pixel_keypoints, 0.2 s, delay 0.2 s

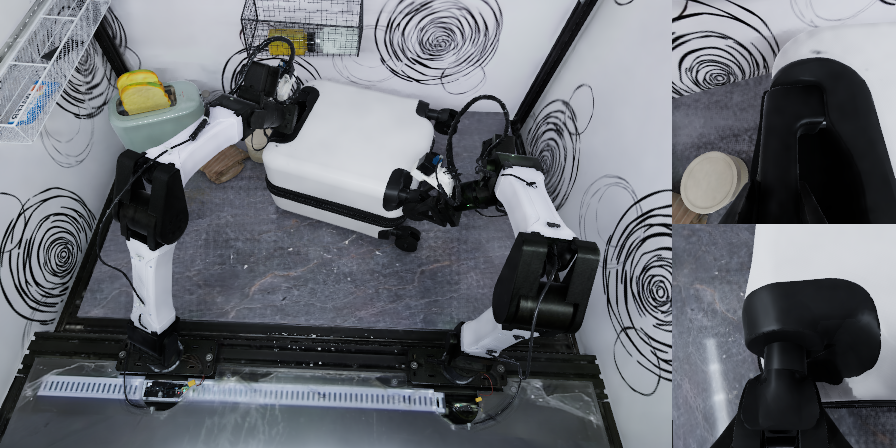R 177 -40 855, -73 13 67, 37 -75 55, 42. L -120 -270 970, 25 -27 93, 93 32 -16, 29. Camera 894, 2 -51 -86

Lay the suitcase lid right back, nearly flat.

R627467477571488494580460485 L428332501460338497446329499
